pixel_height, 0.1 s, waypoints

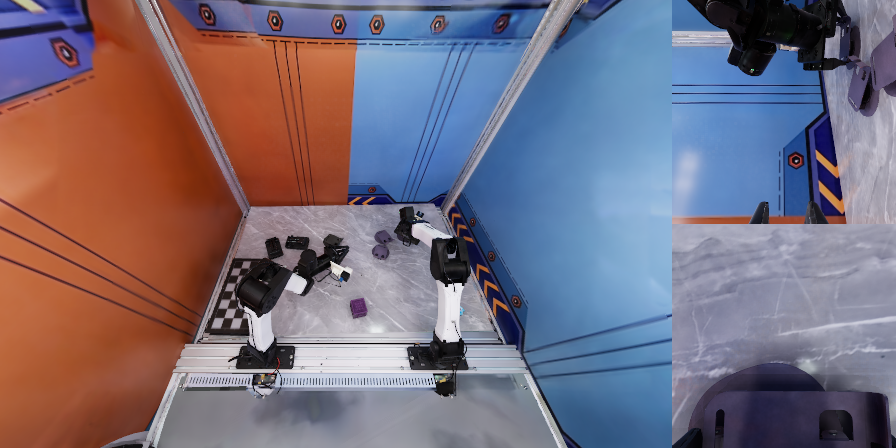R 376 861 654, 32 82 48, 79 5 -61, 82. L 42 738 481, 83 2 56, -1 100 -2, 19. Camera 885, 0 76 64, 100 0 0

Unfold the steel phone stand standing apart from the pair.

R410236026498505499485 L346250146500500500499
